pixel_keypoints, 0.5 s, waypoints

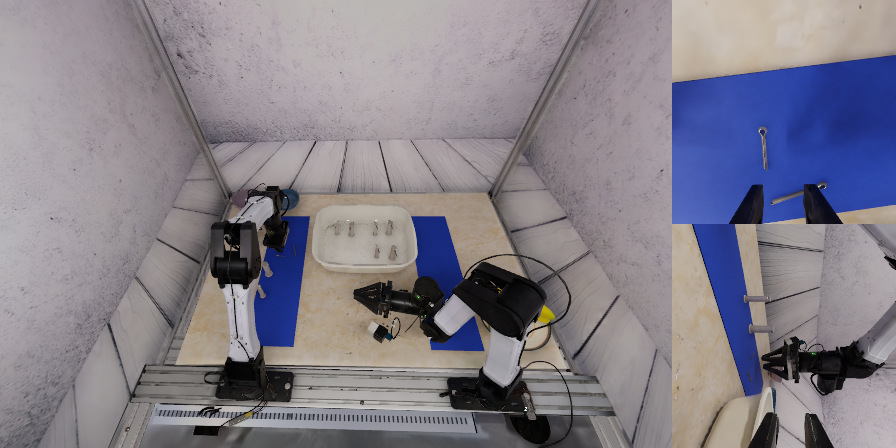R 64 200 795, -97 -11 20, -7 -67 -74, 14. L -199 82 1018, 3 61 79, 14 -79 60, 23. Camera 862, -4 -65 -76

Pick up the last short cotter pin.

R566616499523611503522600495 L438509506447535498445546503
